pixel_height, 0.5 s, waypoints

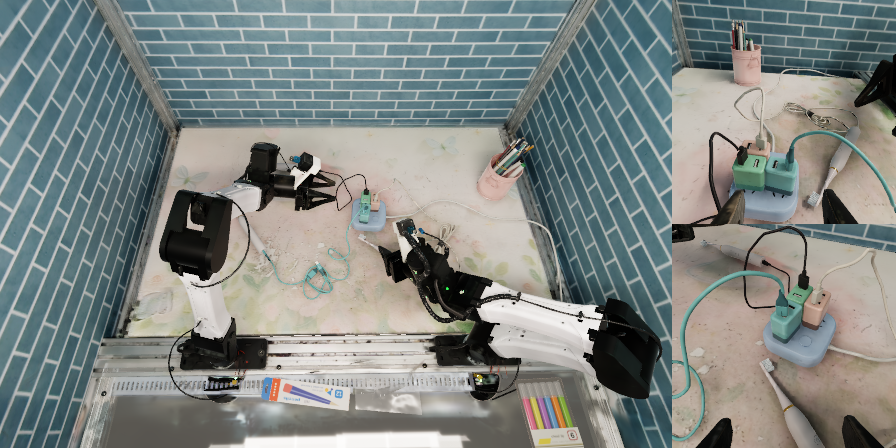R 150 800 391, -37 48 80, 91 -1 42, 64. L -5 765 526, 99 16 0, 1 -7 -100, 46. Camera 930, 1 87 49, 100 -1 0

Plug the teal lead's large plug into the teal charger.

R394245130500500500501 L324188189505504497519
